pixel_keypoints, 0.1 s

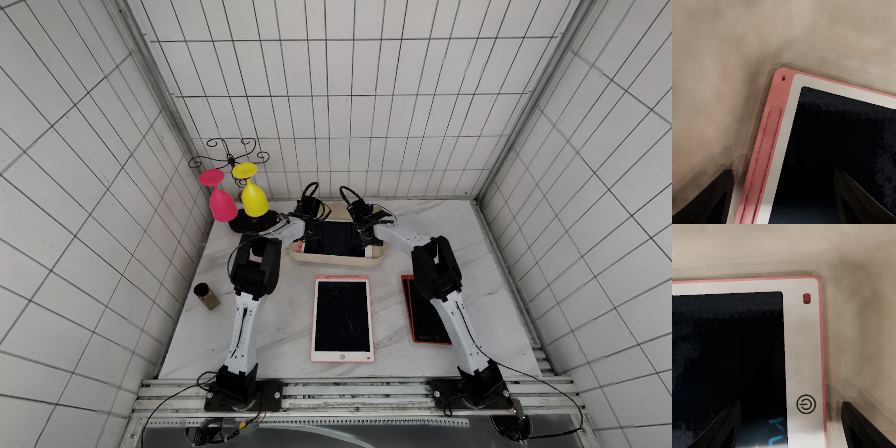R 116 57 1074, 6 22 97, 99 7 -7, 71. L -113 34 1093, -6 14 99, 98 -17 9, 70. Camera 892, -1 -63 -77

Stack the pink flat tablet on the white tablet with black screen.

R534519516521528512542530514 L467516511481523505461525513
